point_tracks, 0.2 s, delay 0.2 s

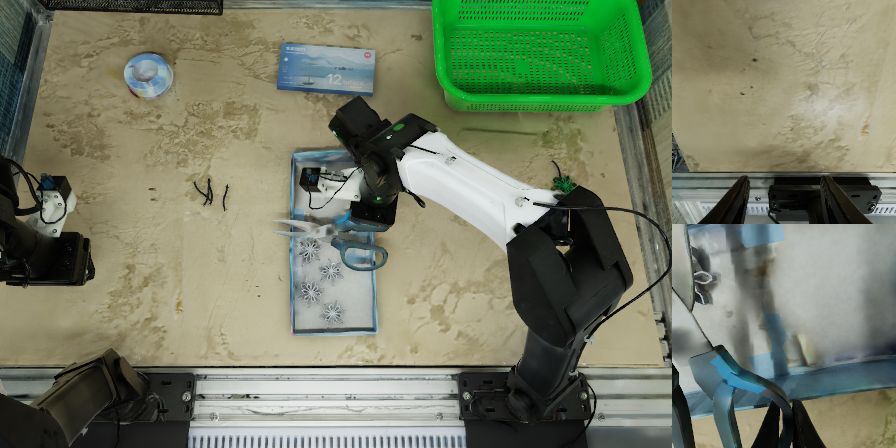R 52 -28 863, -12 28 95, 17 -94 30, 8. L -387 69 754, -1 32 95, 100 0 1, 54. Camera 870, 1 -31 -95
0: (381.8, 181.6, 0.749)
1: (365.8, 215.1, 0.859)
2: (368.3, 199.7, 0.867)
10: (22.8, 248.8, 0.641)
11: (94.7, 271.7, 0.755)
12: (43.2, 271.5, 0.754)

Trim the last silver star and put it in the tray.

0: (376.9, 184.1, 0.766)
1: (361.0, 216.7, 0.875)
2: (362.5, 205.7, 0.882)
10: (22.8, 248.8, 0.641)
11: (94.8, 271.7, 0.755)
12: (43.1, 271.5, 0.754)
